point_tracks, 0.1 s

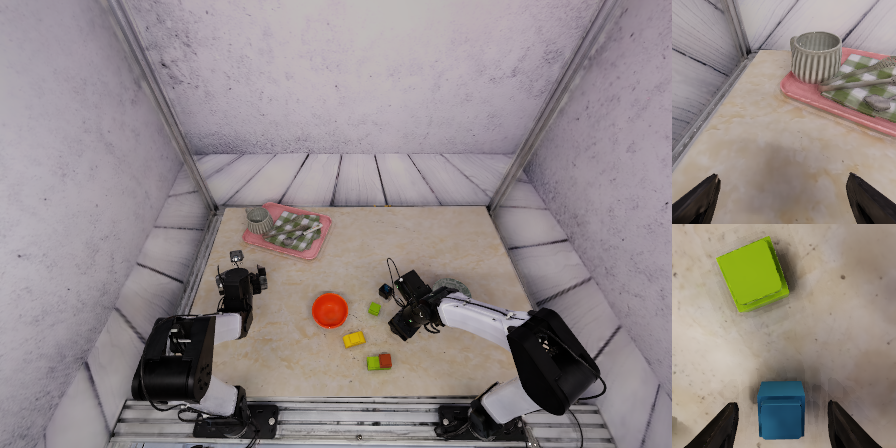R 196 297 881, -17 48 86, 72 -53 44, 59. L -293 150 922, -25 -39 89, 97 -14 22, 88. Camera 895, 0 -65 -76
0: (417.4, 314.0, 0.778)
1: (392.7, 331.5, 0.864)
2: (408.9, 313.7, 0.898)
10: (242.0, 294.2, 0.816)
11: (260.6, 268.4, 0.934)
12: (225.4, 274.2, 0.911)

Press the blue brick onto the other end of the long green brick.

0: (417.0, 315.6, 0.783)
1: (392.6, 333.3, 0.869)
2: (408.8, 315.2, 0.904)
10: (242.0, 294.1, 0.816)
11: (260.6, 268.4, 0.934)
12: (225.3, 274.2, 0.910)
